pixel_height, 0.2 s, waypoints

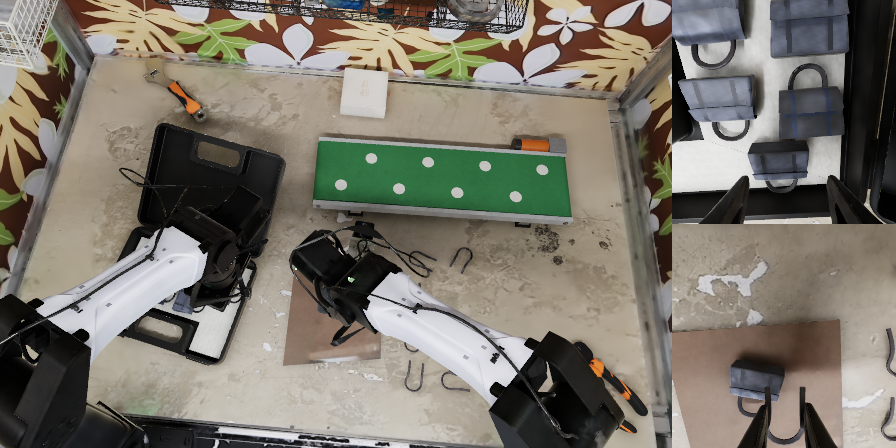R 40 819 196, 3 97 23, 99 1 -16, 26. L -181 825 219, -13 99 4, 37 1 93, 55. Camera 875, 1 93 37, 100 -1 0

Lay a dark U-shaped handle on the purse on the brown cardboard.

R349296054502511497490 L220285054498495496499
